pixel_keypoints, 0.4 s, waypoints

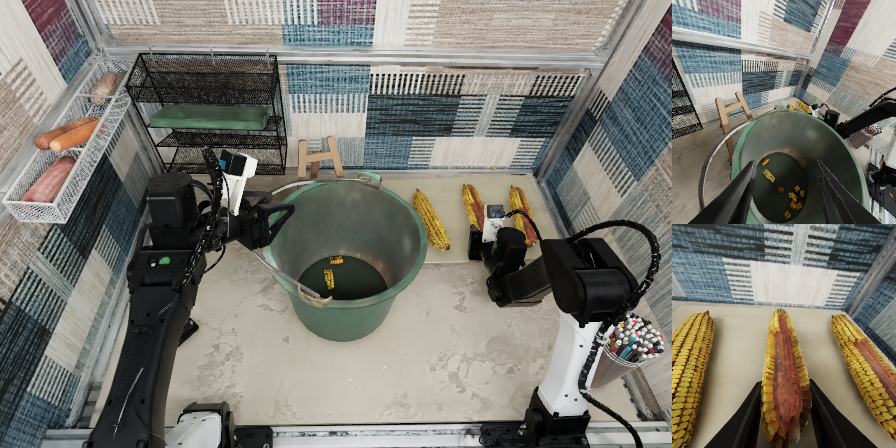R 380 13 1053, 6 -54 84, 99 -4 -10, 47. L -103 -34 701, 72 -36 59, 69 38 -62, 59. Camera 885, 1 -62 -79

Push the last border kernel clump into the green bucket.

R657553507627511507663510505 L378508500456484498427458502
